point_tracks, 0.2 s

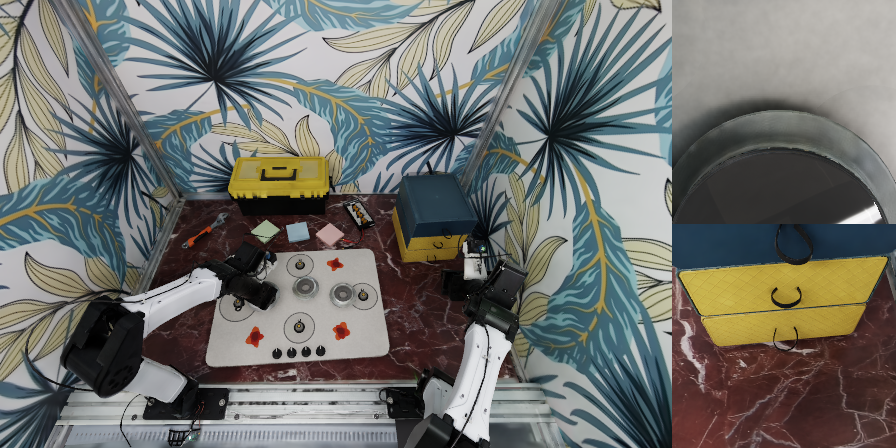R 320 129 771, 1 -24 97, 100 1 -1, 75. L -224 210 891, 15 38 91, 88 38 -30, 78. Camera 888, 1 -62 -78
0: (479.5, 295.5, 0.655)
1: (440.2, 273.2, 0.772)
2: (476.6, 273.7, 0.771)
10: (244.6, 285.8, 0.782)
11: (275.0, 300.9, 0.876)
12: (248.9, 286.3, 0.906)

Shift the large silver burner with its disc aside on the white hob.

0: (479.5, 295.5, 0.655)
1: (440.0, 273.2, 0.772)
2: (476.8, 273.7, 0.771)
10: (244.9, 286.5, 0.790)
11: (274.2, 299.2, 0.888)
12: (249.4, 286.3, 0.913)
